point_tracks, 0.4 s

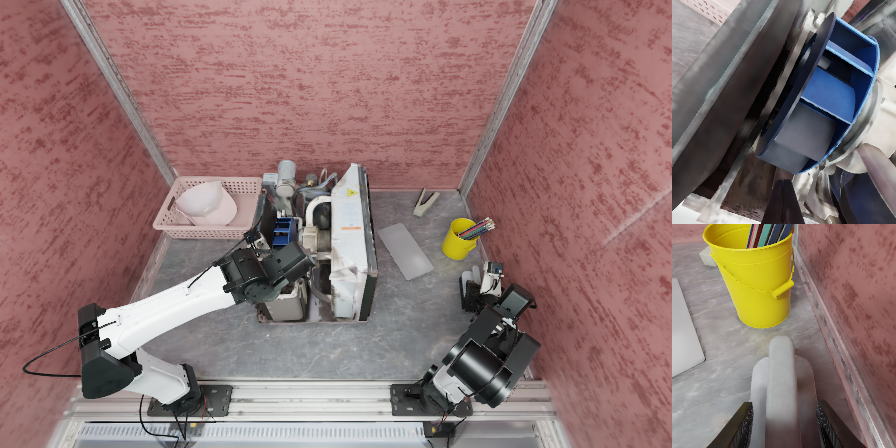R 423 181 896, 14 -34 93, 99 13 -10, 48. L -144 112 755, -6 -4 100, 87 -49 4, 0. Camera 885, 0 -62 -79
0: (491.1, 308.6, 0.784)
1: (465.7, 282.8, 0.900)
2: (489.4, 286.2, 0.892)
10: (271.8, 279.2, 0.635)
11: (282.4, 266.5, 0.755)
12: (275.4, 270.4, 0.754)

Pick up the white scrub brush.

0: (491.1, 308.6, 0.784)
1: (473.1, 283.9, 0.897)
2: (482.1, 285.2, 0.895)
10: (271.7, 279.2, 0.635)
11: (282.3, 266.5, 0.755)
12: (275.3, 270.4, 0.754)
